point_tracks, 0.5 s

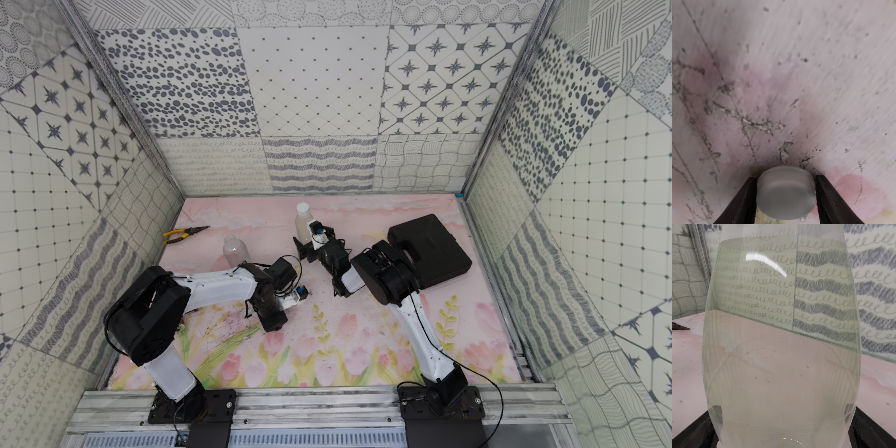R -97 32 1018, -57 -59 57, 82 -46 35, 85. L -182 285 889, 2 63 78, 52 66 -55, 40. Camera 879, -1 -63 -77
0: (327.2, 256.6, 0.950)
1: (294.0, 240.9, 1.000)
2: (320.3, 226.4, 1.036)
10: (266.2, 303.3, 0.796)
11: (278.5, 329.3, 0.873)
12: (270.4, 312.3, 0.906)

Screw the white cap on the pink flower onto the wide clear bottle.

0: (327.2, 256.4, 0.949)
1: (293.8, 240.6, 0.998)
2: (320.4, 225.9, 1.035)
10: (263.2, 299.7, 0.780)
11: (275.7, 325.4, 0.859)
12: (267.4, 310.3, 0.887)
